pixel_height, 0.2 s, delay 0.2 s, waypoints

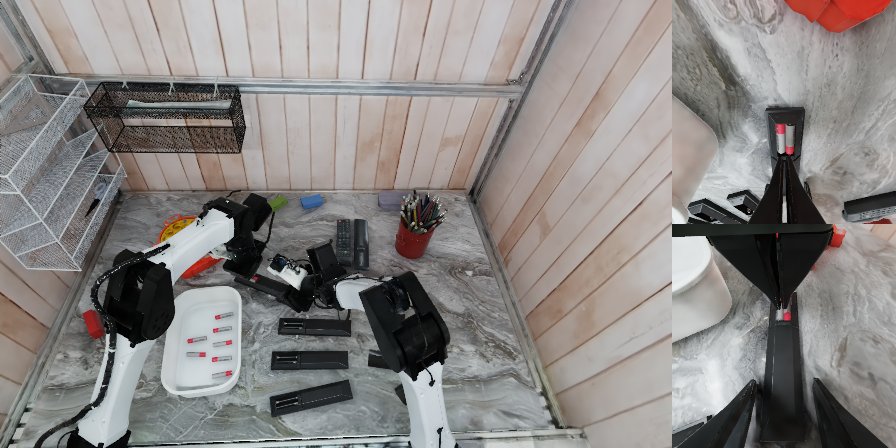R -104 860 490, -71 64 29, 37 -1 93, 59. L -193 837 522, 2 100 3, 38 -4 93, 3. Camera 879, 3 77 64, 100 -3 0

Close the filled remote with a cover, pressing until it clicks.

R290288040500500501501 L250269061501500499501
